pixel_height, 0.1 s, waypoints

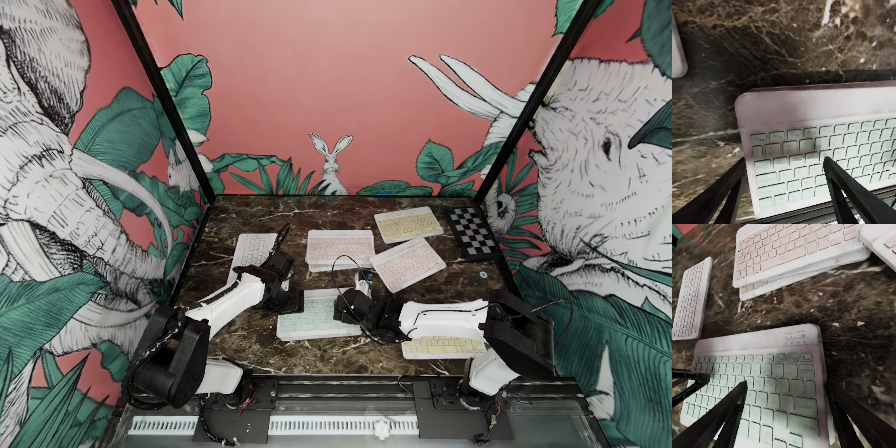R 48 809 355, -32 75 57, 93 37 3, 80. L -131 822 349, 20 97 11, 98 -20 5, 78. Camera 869, 1 77 64, 100 -1 0

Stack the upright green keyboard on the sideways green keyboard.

R344302054505502509500 L296301042513502491499
